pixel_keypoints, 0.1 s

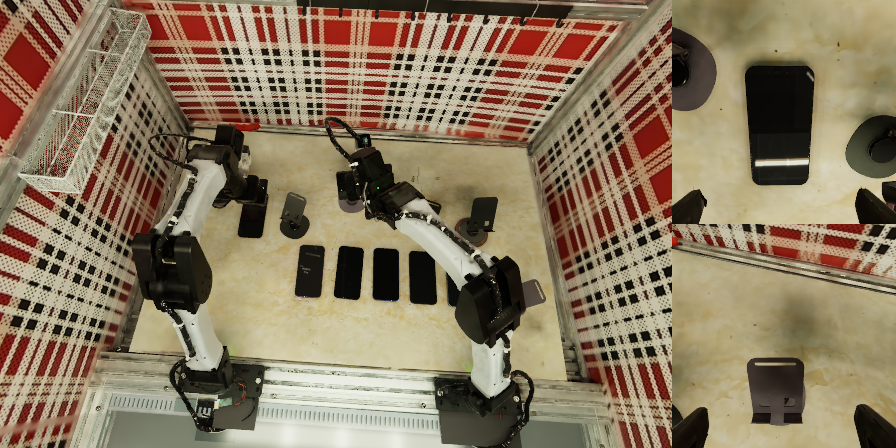R 62 -125 884, -16 -38 91, 98 -18 10, 92. L -243 -68 915, 1 26 97, 100 6 -2, 94. Camera 915, 1 -42 -91

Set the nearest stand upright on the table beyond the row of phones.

R536446482502431483548420484 L397437500429464500390460500
